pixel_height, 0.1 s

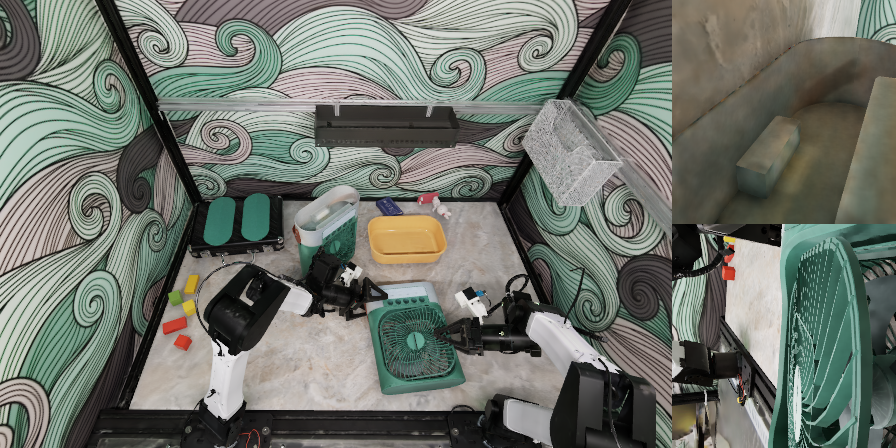R 252 755 296, -92 37 16, 39 91 12, 35. L 115 832 417, 92 38 -2, 38 -92 4, 88. Camera 884, 1 76 65, 100 -1 0

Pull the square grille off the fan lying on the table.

R441336129500500499487 L375304052500500500495
